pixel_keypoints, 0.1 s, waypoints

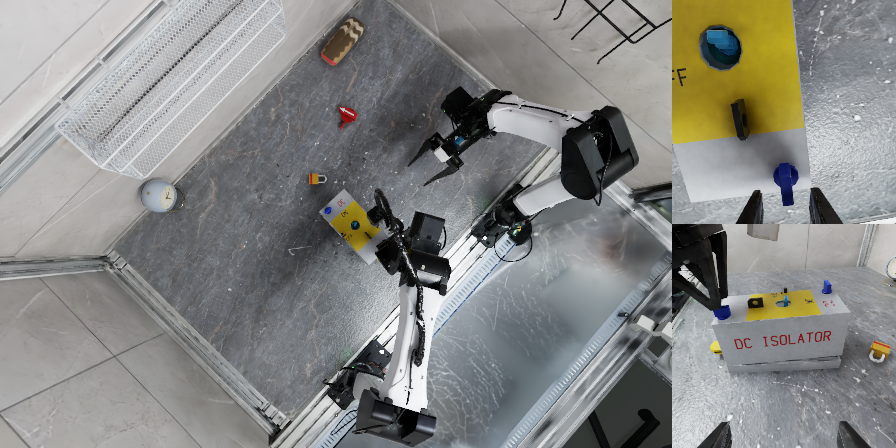R 215 -131 806, -76 62 19, -63 -78 5, 61. L 130 50 787, -17 -13 98, 80 -60 6, 28. Camera 928, 0 -7 -100

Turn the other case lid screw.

R623375498593439499575407499 L560545466558521472537533474
